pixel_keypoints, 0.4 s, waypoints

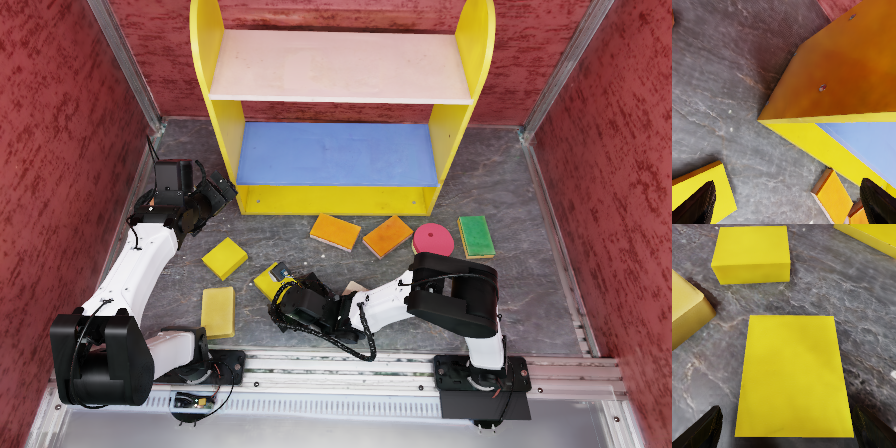R -116 164 945, -57 -15 81, 70 -61 38, 85. L -267 -53 908, 12 -20 97, 73 -65 -23, 91. Camera 923, 2 -53 -85

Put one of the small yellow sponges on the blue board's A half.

R472625522430621519461579516
